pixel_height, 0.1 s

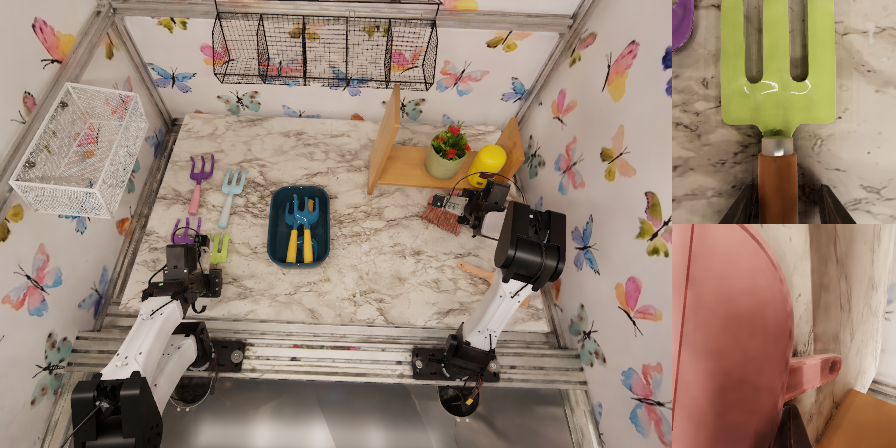R 400 903 579, 1 66 75, 16 -74 65, 0. L -308 896 321, 1 89 46, 100 0 -2, 44. Camera 914, 2 88 48, 100 -2 0

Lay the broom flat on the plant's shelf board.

R463200010500500500500 L211279019500500500501
